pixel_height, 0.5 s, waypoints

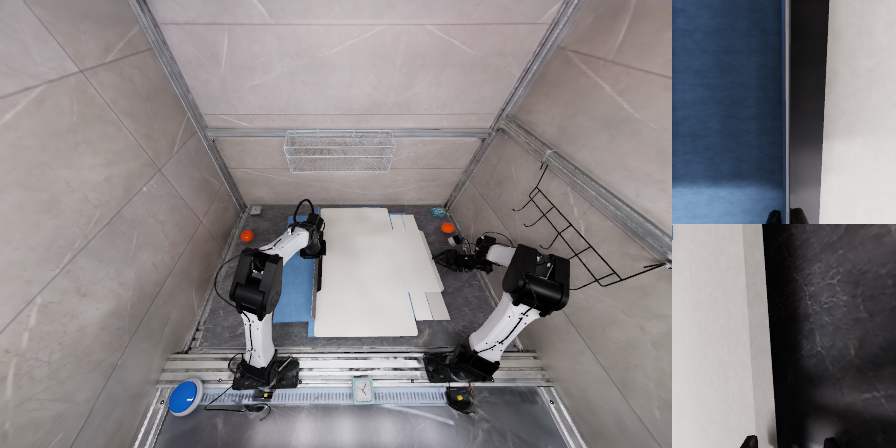R 454 774 444, -62 66 43, 70 71 -7, 35. L -80 749 449, 11 97 20, 99 -11 1, 3. Camera 799, 0 77 64, 100 0 0

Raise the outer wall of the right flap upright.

R432257043502492500499 L317255050500500500497
